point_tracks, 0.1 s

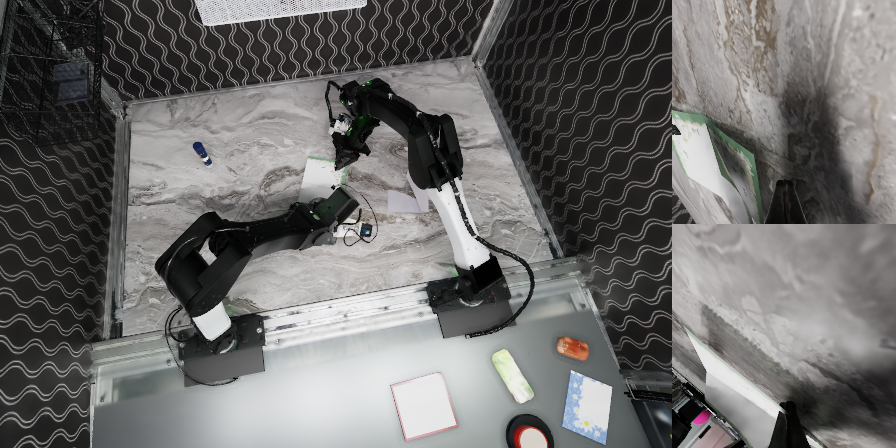R 5 -165 1014, -46 64 62, 82 3 57, 0. L -21 -12 943, 8 -13 99, -15 98 14, 0. Camera 889, 0 -37 -93
0: (358.5, 132.5, 0.940)
1: (334.7, 165.6, 1.008)
2: (340.4, 166.5, 1.020)
10: (322.8, 225.5, 0.824)
11: (327.5, 223.1, 0.944)
12: (328.7, 215.7, 0.941)

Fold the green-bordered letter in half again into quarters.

0: (358.1, 136.3, 0.950)
1: (335.7, 169.6, 1.019)
2: (341.4, 170.4, 1.030)
10: (326.3, 212.3, 0.834)
11: (330.3, 212.3, 0.954)
12: (331.4, 204.9, 0.951)
